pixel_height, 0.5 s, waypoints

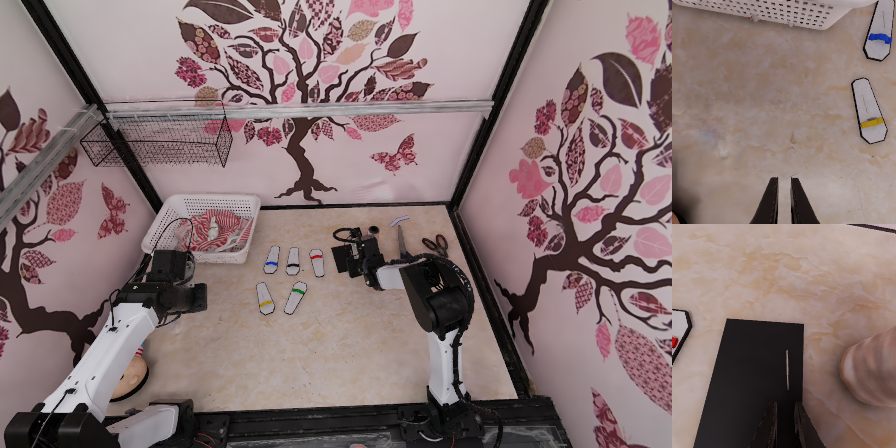R 65 867 603, -22 68 70, 95 -1 32, 15. L -366 743 389, -5 89 45, 99 0 13, 12. Camera 894, 0 75 66, 100 0 0

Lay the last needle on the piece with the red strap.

R355254043507499504501 L198300150500500500501
